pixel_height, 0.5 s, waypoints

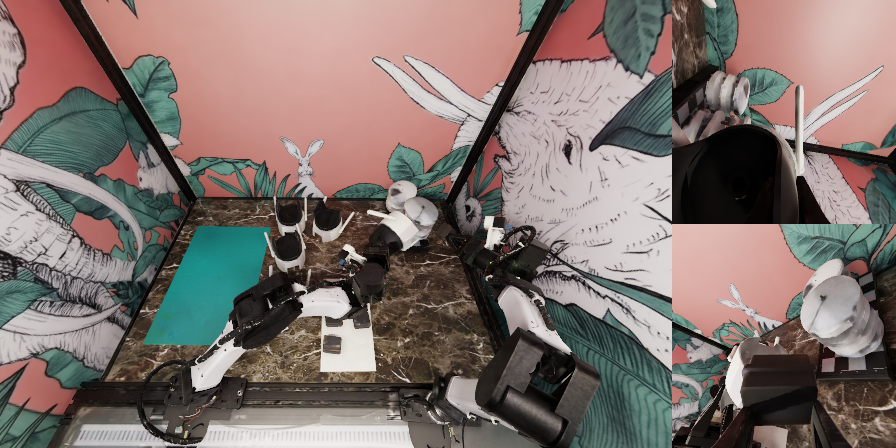R 341 572 419, -49 24 83, 66 73 18, 41. L 141 603 446, 23 -8 97, -28 -96 -1, 16. Camera 795, 1 77 64, 100 -1 0

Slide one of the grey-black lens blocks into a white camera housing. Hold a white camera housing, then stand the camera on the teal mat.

R448231245510494499459 L383235216505501478484
